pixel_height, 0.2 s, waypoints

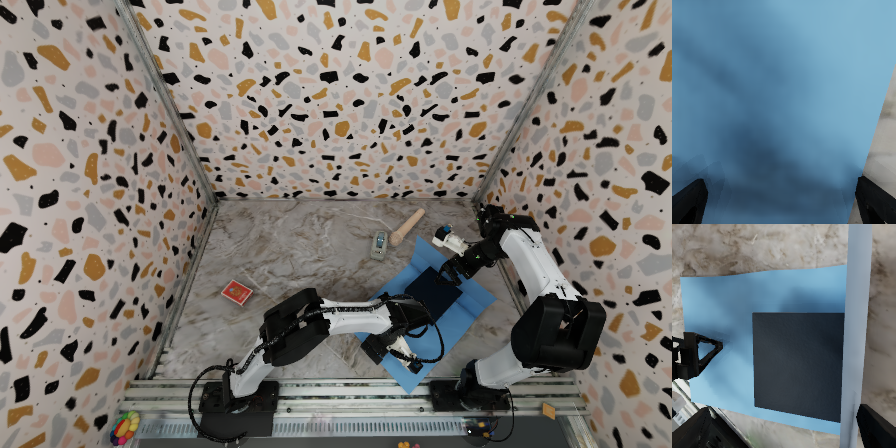R 325 703 404, -42 90 6, 71 29 64, 93. L 153 864 261, 9 99 6, -73 11 -67, 94. Camera 882, 1 77 64, 100 -1 0

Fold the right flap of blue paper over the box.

R434284144499505499501 L384344013502501499500
